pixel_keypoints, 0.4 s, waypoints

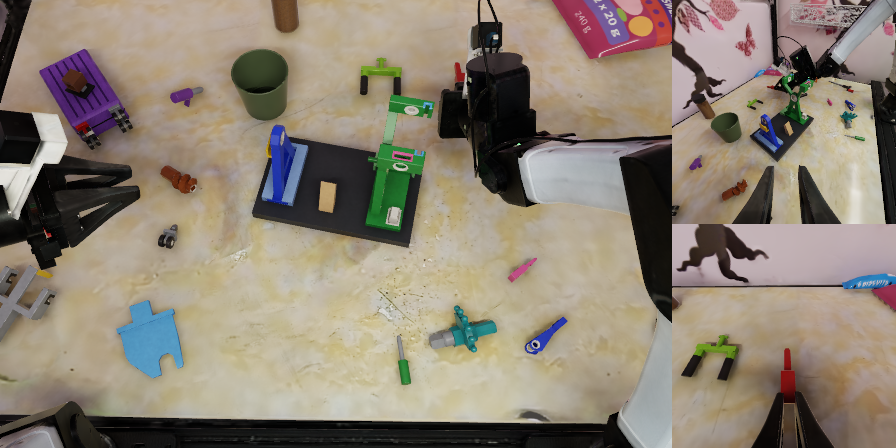R 185 -193 802, -5 -56 83, 100 -4 3, 12. L -212 -38 541, 85 -29 44, 46 81 -36, 22. Camera 712, -1 -41 -91

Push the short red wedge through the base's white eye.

R679337400623320424637311426 L148493498291468500277417500
